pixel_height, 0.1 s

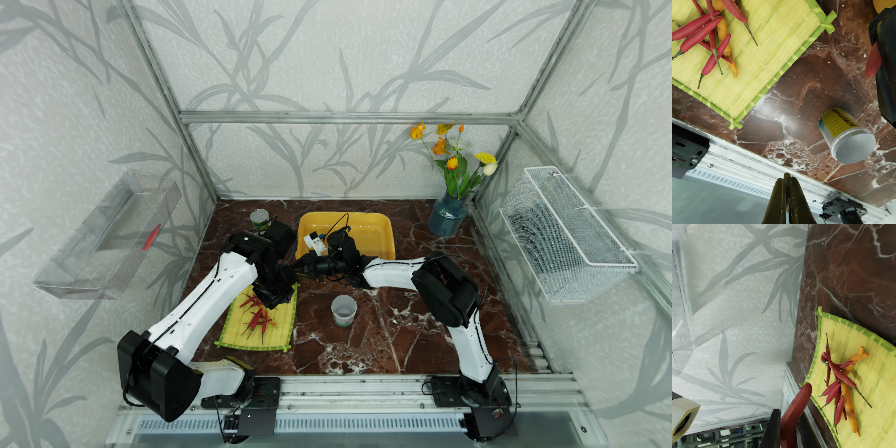R -133 720 427, -97 26 2, 26 96 12, 10. L -127 679 316, 17 99 2, 74 -14 66, 3. Camera 868, 0 76 64, 100 0 0

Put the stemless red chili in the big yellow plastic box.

R301257154503502485496 L297296182500511504497
